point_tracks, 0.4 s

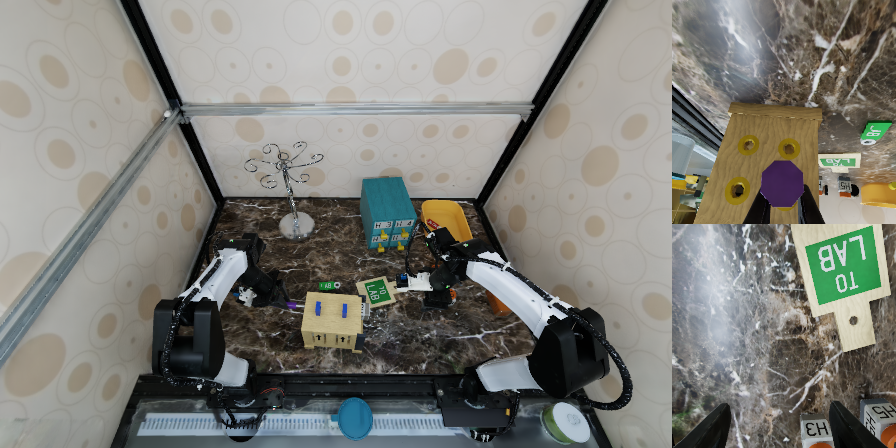R 252 215 810, -24 62 75, 4 -76 65, 66. L -149 228 806, 50 65 57, 8 -69 72, 17. Camera 883, 1 -65 -76
0: (444.1, 277.9, 0.721)
1: (425.0, 311.9, 0.782)
2: (420.2, 284.3, 0.838)
10: (257.1, 280.6, 0.737)
11: (286.1, 296.9, 0.819)
12: (283.3, 308.5, 0.792)

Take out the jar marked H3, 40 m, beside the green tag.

0: (442.7, 283.9, 0.710)
1: (407.2, 311.8, 0.761)
2: (404.7, 283.1, 0.813)
10: (257.0, 280.2, 0.738)
11: (285.3, 299.2, 0.813)
12: (283.8, 305.4, 0.799)
